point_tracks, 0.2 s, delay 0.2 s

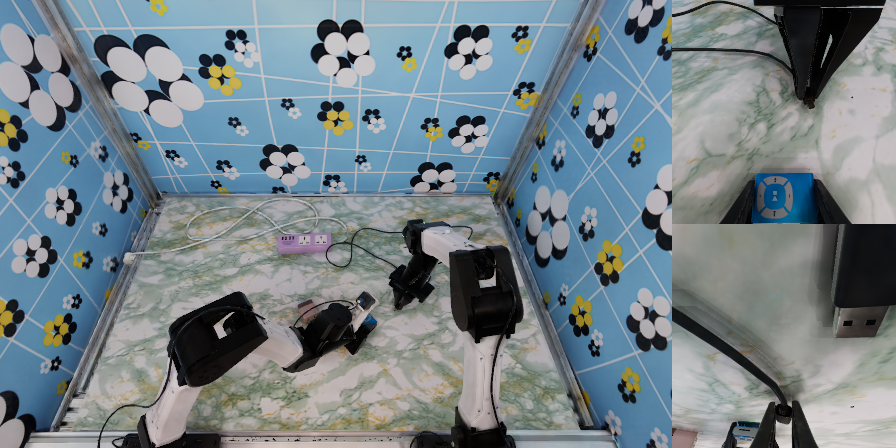R 168 209 964, -25 76 60, 74 55 -39, 10. L 78 247 940, 66 -9 75, 64 59 -50, 40. Camera 893, -1 -64 -77
0: (417.5, 272.3, 0.892)
1: (395.5, 300.0, 0.970)
2: (404.7, 307.1, 0.958)
10: (335.5, 335.3, 0.851)
11: (374.5, 329.1, 0.925)
12: (358.6, 312.3, 0.955)

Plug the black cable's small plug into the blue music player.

0: (412.1, 273.9, 0.876)
1: (388.8, 298.4, 0.959)
2: (394.2, 304.2, 0.951)
10: (335.6, 335.8, 0.851)
11: (368.8, 324.0, 0.936)
12: (363.5, 318.4, 0.946)
